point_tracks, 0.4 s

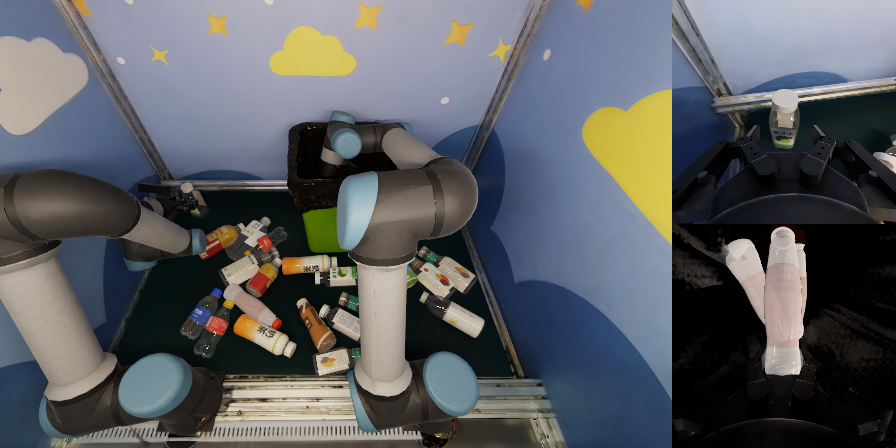R -52 -70 997, -25 85 47, 49 53 -69, 49. L -550 -84 1056, 14 -25 96, 98 14 -11, 80. Camera 880, 1 -64 -77
0: (329.3, 170.9, 0.941)
1: (316.3, 198.7, 1.021)
2: (325.5, 208.5, 0.973)
10: (161.0, 207.4, 0.941)
11: (197.6, 202.7, 1.051)
12: (172.2, 199.2, 1.062)

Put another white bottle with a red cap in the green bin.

0: (329.0, 170.3, 0.938)
1: (314.9, 196.9, 1.026)
2: (327.0, 209.6, 0.963)
10: (161.1, 207.5, 0.941)
11: (197.6, 202.8, 1.051)
12: (172.2, 199.2, 1.062)
